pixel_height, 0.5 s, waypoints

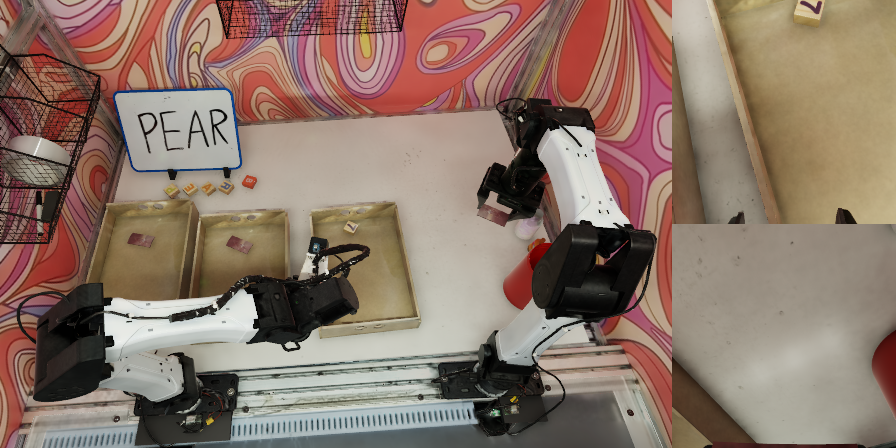R 312 695 447, -9 100 1, 89 8 -46, 58. L -47 758 310, 15 74 65, 98 0 -22, 39. Camera 870, -2 86 51, 100 2 0

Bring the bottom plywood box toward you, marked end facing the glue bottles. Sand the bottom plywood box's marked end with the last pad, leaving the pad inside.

R496210175500500500459 L315293102505465500501
